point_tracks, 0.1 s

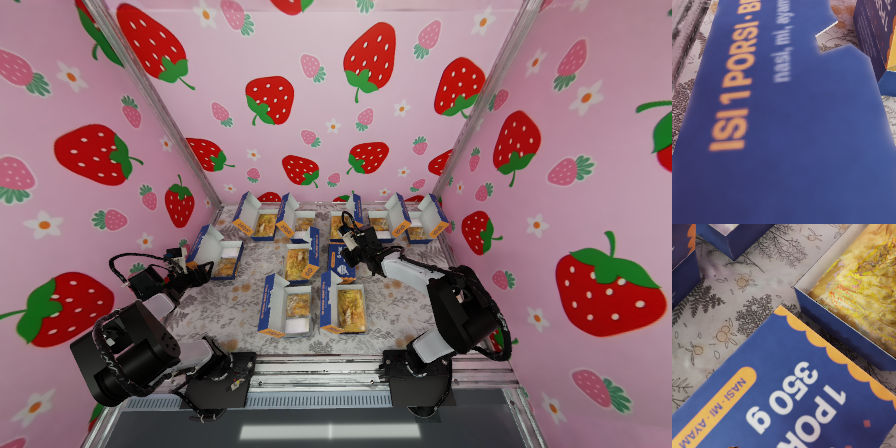R 41 107 810, -44 2 90, 78 -49 39, 38. L -504 157 764, 5 -36 93, 98 -16 -11, 73. Camera 800, 0 -64 -77
0: (363.4, 254.4, 0.703)
1: (340.8, 254.8, 0.799)
2: (351.8, 247.0, 0.822)
10: (176.8, 286.7, 0.652)
11: (212.9, 264.3, 0.759)
12: (190.4, 267.7, 0.769)

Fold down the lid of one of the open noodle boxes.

0: (368.5, 256.1, 0.680)
1: (343.7, 264.0, 0.764)
2: (351.6, 253.3, 0.794)
10: (172.5, 291.9, 0.633)
11: (210.8, 269.2, 0.741)
12: (187.8, 273.3, 0.752)
